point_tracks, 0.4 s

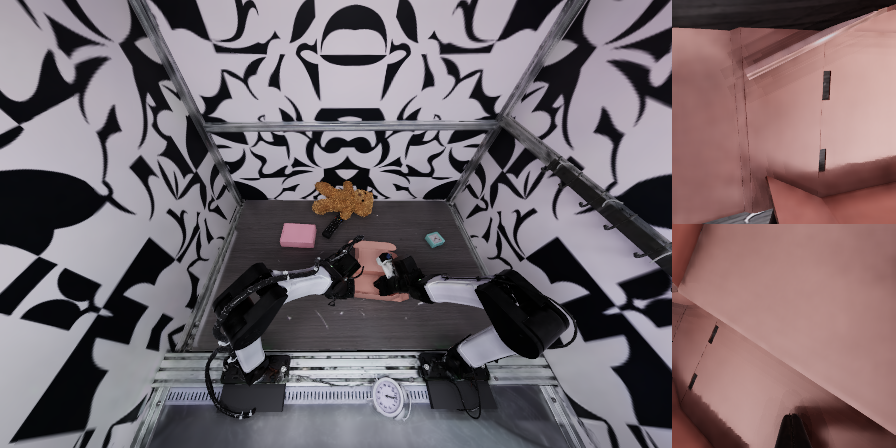R 160 239 815, -53 24 81, 83 -3 55, 0. L 33 264 787, 24 49 84, 97 -6 -24, 0. Camera 802, 0 -62 -78
0: (400.0, 284.0, 0.718)
1: (374.5, 284.6, 0.810)
2: (378.2, 283.7, 0.821)
10: (337.4, 285.5, 0.686)
11: (347.2, 293.0, 0.785)
12: (342.1, 292.9, 0.789)

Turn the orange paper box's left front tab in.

0: (400.6, 285.3, 0.719)
1: (375.4, 286.8, 0.811)
2: (379.1, 285.9, 0.821)
10: (344.0, 279.8, 0.692)
11: (353.2, 287.7, 0.791)
12: (348.1, 287.6, 0.796)
